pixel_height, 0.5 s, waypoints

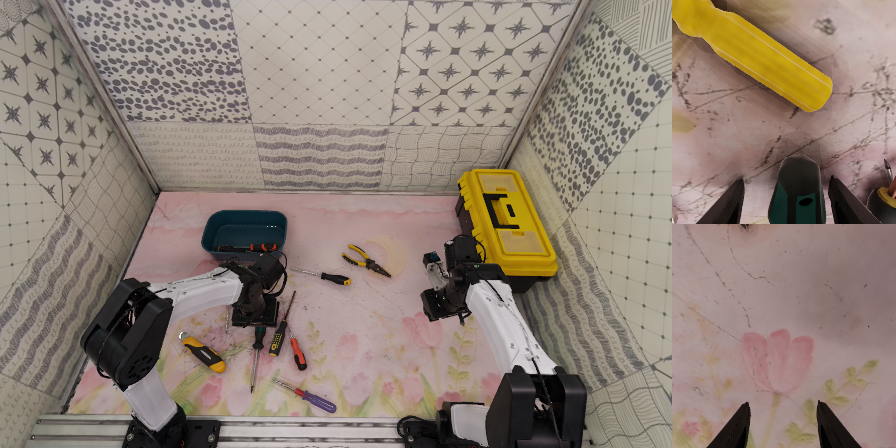R 255 789 376, -6 97 22, 97 0 25, 50. L -189 888 382, -2 100 7, 100 2 -2, 62. Camera 902, 1 78 63, 100 -1 0

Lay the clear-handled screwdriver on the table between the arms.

R437308113500501500501 L248299085509497497494
